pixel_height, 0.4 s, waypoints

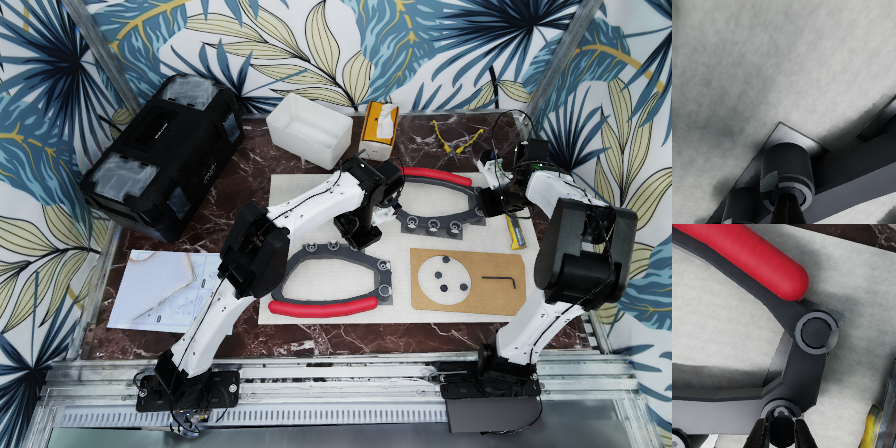R 359 824 519, -12 92 38, 96 1 28, 17. L 40 839 423, -2 100 -3, 55 -1 -83, 0. Camera 887, -1 87 49, 100 1 0

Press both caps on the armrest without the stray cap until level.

R484207055500500499485 L357241053502500498500
